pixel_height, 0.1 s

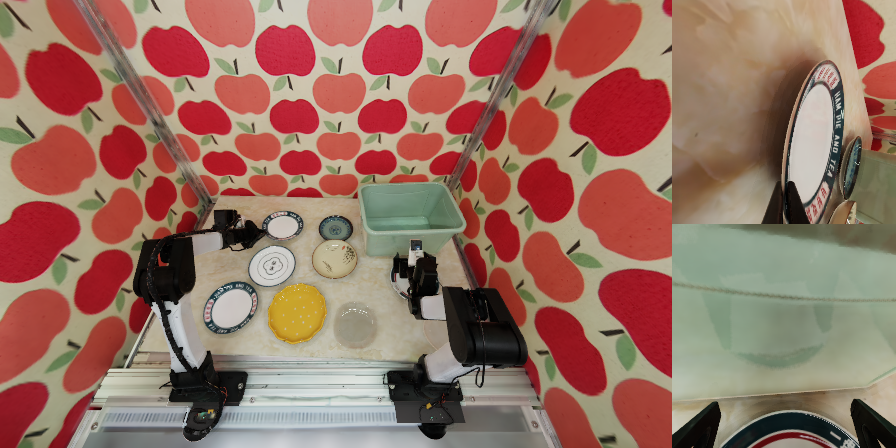R 276 718 440, 12 36 93, 99 -15 -7, 93. L -302 759 575, 51 62 59, 53 -77 35, 5. Camera 793, 0 77 63, 100 0 0

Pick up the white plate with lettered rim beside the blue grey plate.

R411255075 L262229061506501499495
